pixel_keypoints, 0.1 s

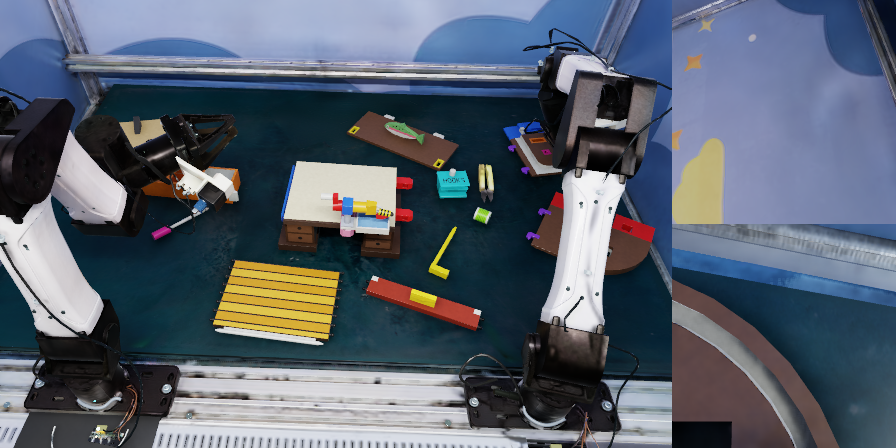R 482 -131 1011, 50 53 69, 15 72 -67, 41. L -173 -153 794, 85 -46 25, -9 36 93, 29. Camera 686, 0 -68 -74

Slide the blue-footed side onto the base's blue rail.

R729329482737385470742395498 L323402502396373517391335486
